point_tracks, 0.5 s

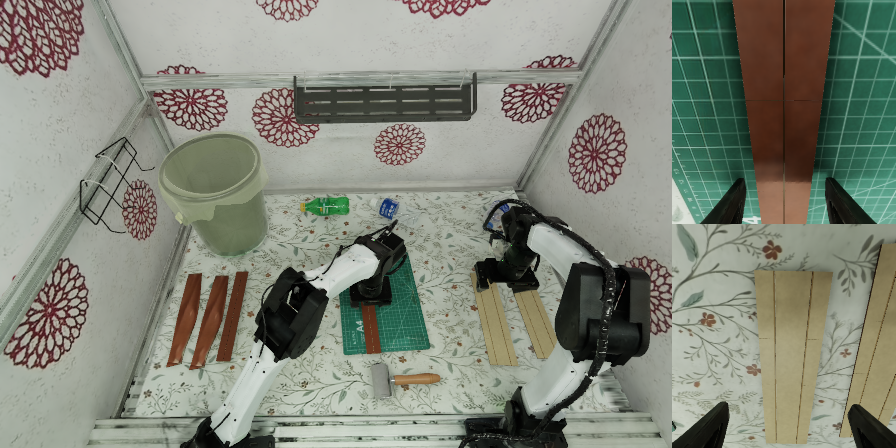R 417 165 894, 2 64 77, 100 2 -5, 87. L 88 216 937, 3 64 77, 100 -6 1, 56. Camera 878, -2 -64 -77
0: (515.0, 262.3, 0.801)
1: (476.4, 287.4, 0.896)
2: (518.8, 288.5, 0.892)
10: (370.8, 281.5, 0.845)
11: (382.7, 303.2, 0.938)
12: (354.6, 304.9, 0.937)

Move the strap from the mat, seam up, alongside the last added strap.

0: (514.1, 269.6, 0.808)
1: (475.8, 293.6, 0.903)
2: (518.1, 294.9, 0.898)
10: (370.9, 281.7, 0.845)
11: (377.6, 303.7, 0.938)
12: (359.6, 304.8, 0.937)
